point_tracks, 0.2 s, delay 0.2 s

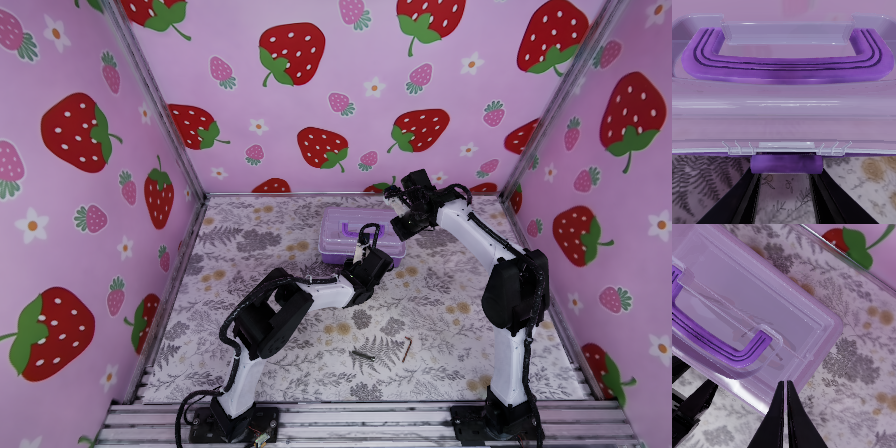R 187 18 941, -20 28 94, 84 -44 31, 4. L 77 117 972, 6 -24 97, 100 5 -5, 45. Camera 880, -1 -64 -77
0: (417.6, 218.1, 0.828)
1: (396.4, 232.0, 0.937)
2: (402.9, 228.3, 0.944)
10: (362.2, 278.4, 0.856)
11: (372.2, 263.0, 0.971)
12: (350.7, 261.8, 0.974)

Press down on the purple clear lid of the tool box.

0: (416.1, 224.7, 0.840)
1: (396.9, 241.4, 0.946)
2: (403.0, 237.8, 0.954)
10: (362.5, 274.1, 0.854)
11: (370.1, 264.0, 0.972)
12: (352.8, 263.1, 0.975)
